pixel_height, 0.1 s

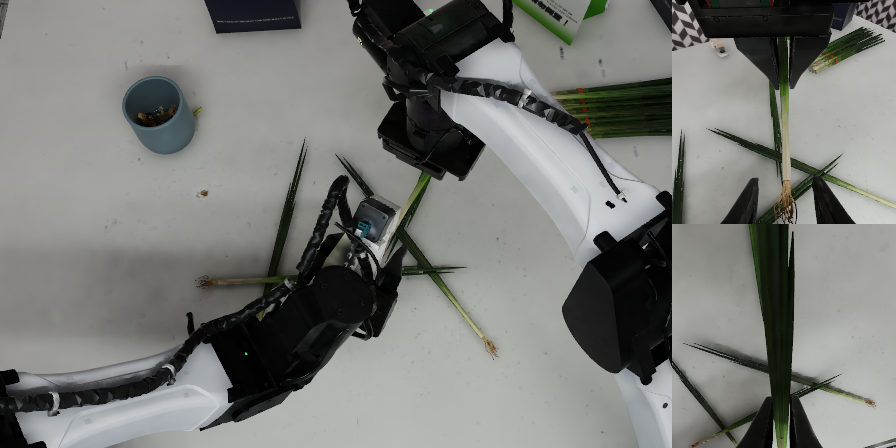R 66 756 356, 3 100 4, 85 -1 -53, 8. L 7 763 262, 47 48 74, 84 0 -53, 40. Camera 876, -5 93 35, 100 6 0

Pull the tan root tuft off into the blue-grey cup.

R432164120500500500498 L381246115500501500499
